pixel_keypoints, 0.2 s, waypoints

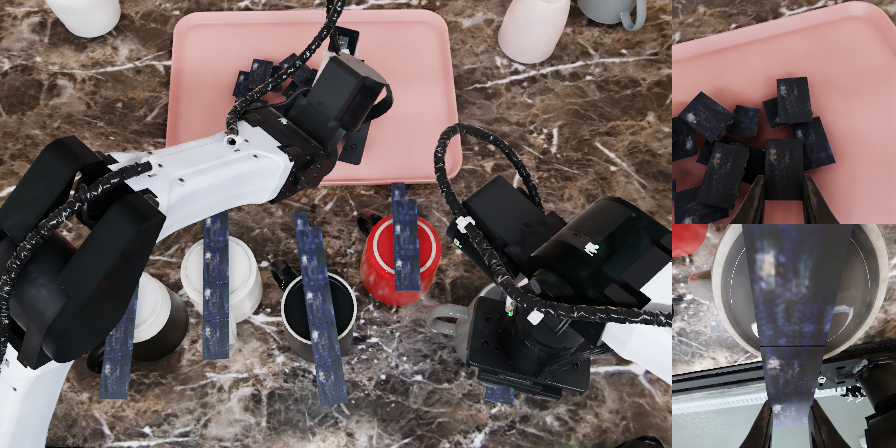R 160 146 650, -6 53 85, 97 23 -7, 26. L -4 -141 868, 12 -36 92, 97 24 -3, 25. Camera 787, 2 -38 -93

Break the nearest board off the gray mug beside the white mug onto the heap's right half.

R706656498655723498676731501 L488372502513338499499332500
